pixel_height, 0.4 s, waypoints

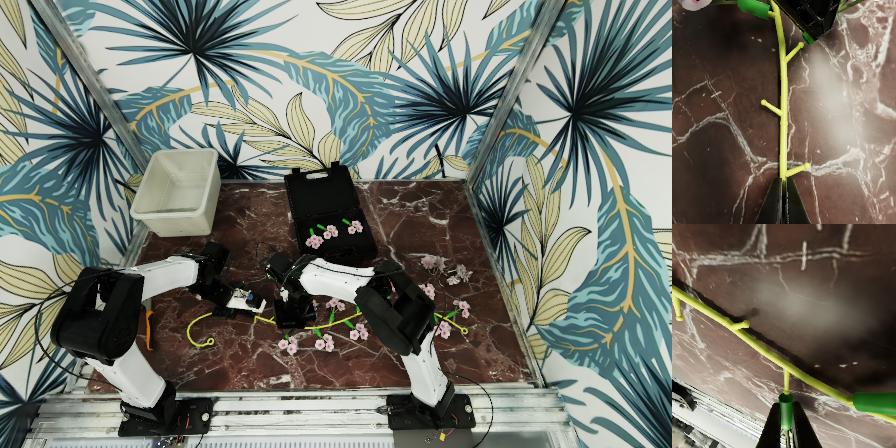R -120 850 284, -30 91 -29, 92 36 17, 9. L -227 866 335, 55 82 -15, -27 0 -96, 4. Camera 880, 1 80 60, 100 -1 0

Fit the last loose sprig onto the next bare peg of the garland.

R286327029506501500493 L248317005498500507496
